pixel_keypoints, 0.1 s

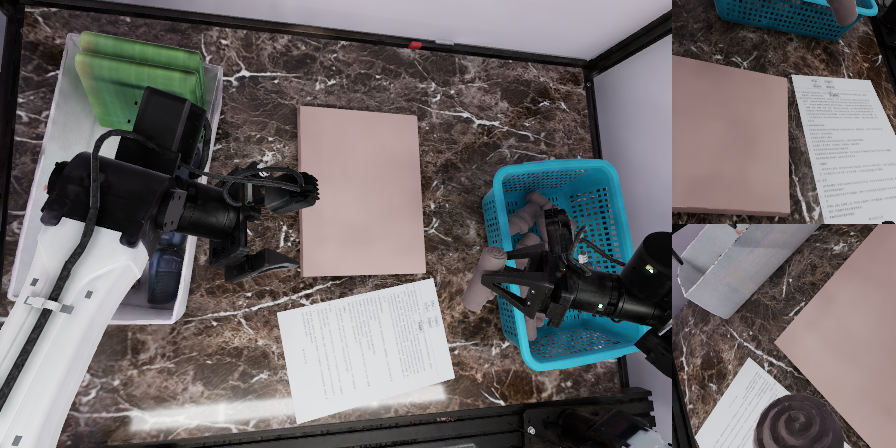R 218 65 555, -94 -18 30, 35 -57 74, 37. L -63 10 505, 71 21 67, 10 91 -39, 80. Camera 702, 22 -13 -97

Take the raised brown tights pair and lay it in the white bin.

R735589468641556451641538400 L380493498478579469472462477
